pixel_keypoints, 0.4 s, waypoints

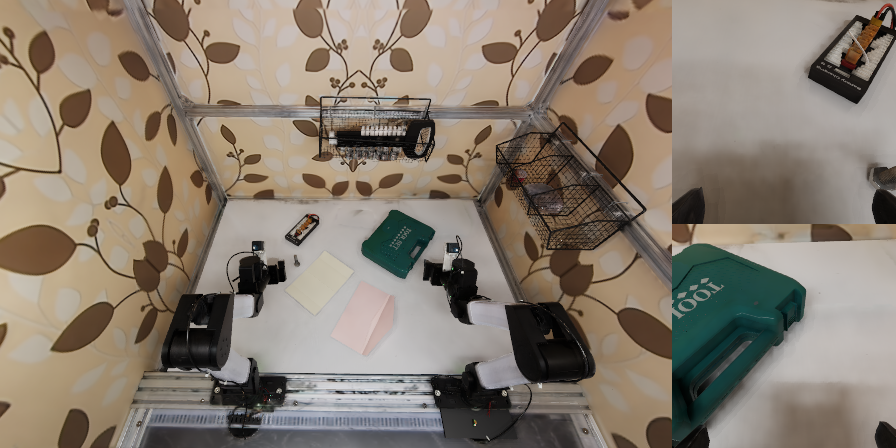R 355 133 945, 3 -38 92, 100 3 -2, 94. L -232 137 962, 5 -31 95, 100 -6 -7, 94. Camera 893, 0 -63 -77

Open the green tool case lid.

R614559483593541492609546494
